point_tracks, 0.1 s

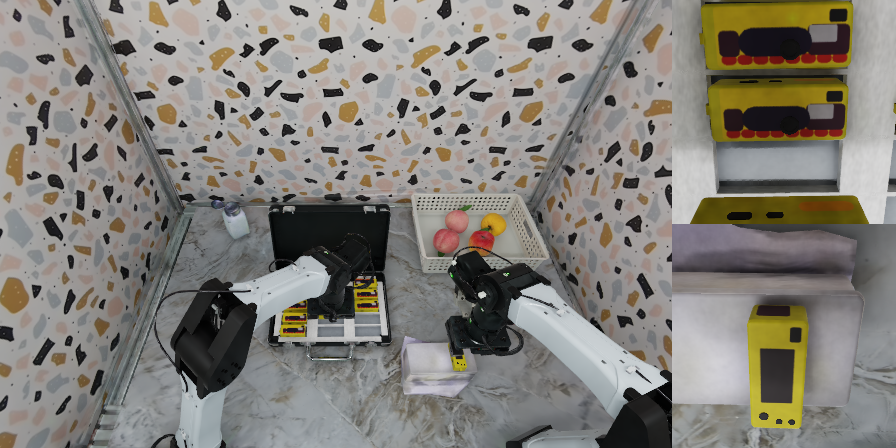R 271 260 766, -1 68 74, 100 -2 3, 59. L -12 212 893, -1 51 86, 100 -1 2, 60. Camera 873, 0 -67 -74
0: (485.0, 322.1, 0.678)
1: (448.5, 350.9, 0.765)
2: (486.5, 349.6, 0.767)
10: (331.1, 294.8, 0.790)
11: (347.6, 312.0, 0.894)
12: (314.4, 312.6, 0.892)

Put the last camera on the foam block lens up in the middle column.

0: (485.0, 322.1, 0.678)
1: (448.2, 350.9, 0.765)
2: (486.7, 349.6, 0.767)
10: (330.7, 295.3, 0.790)
11: (344.8, 312.5, 0.894)
12: (316.8, 313.1, 0.892)
